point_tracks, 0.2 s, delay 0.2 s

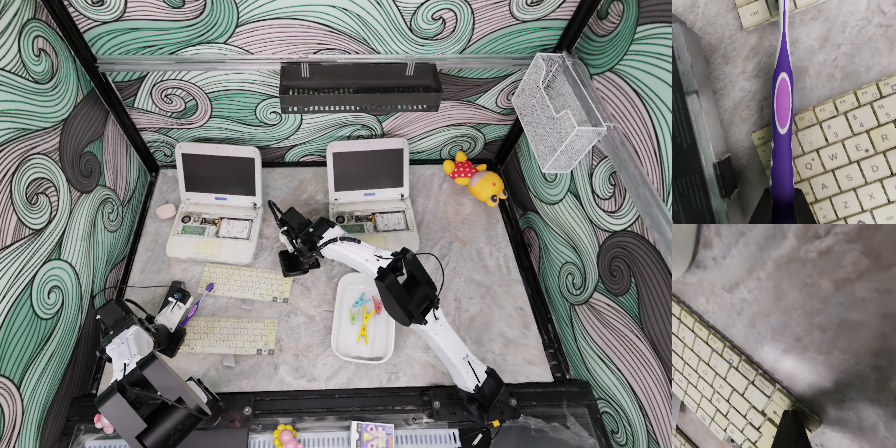R -130 136 1061, -43 51 74, 83 -9 55, 0. L -396 267 956, 7 14 99, 90 41 -12, 13. Camera 987, 1 -53 -84
0: (305.1, 253.5, 0.972)
1: (285.8, 273.7, 1.055)
2: (292.2, 272.5, 1.066)
10: (151.7, 338.4, 0.837)
11: (183.5, 333.6, 0.954)
12: (172.2, 327.8, 0.958)

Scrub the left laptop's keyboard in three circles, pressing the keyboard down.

0: (307.2, 257.1, 0.982)
1: (289.5, 277.9, 1.066)
2: (296.0, 276.8, 1.077)
10: (148.7, 323.5, 0.852)
11: (182.7, 321.3, 0.967)
12: (171.8, 317.9, 0.972)
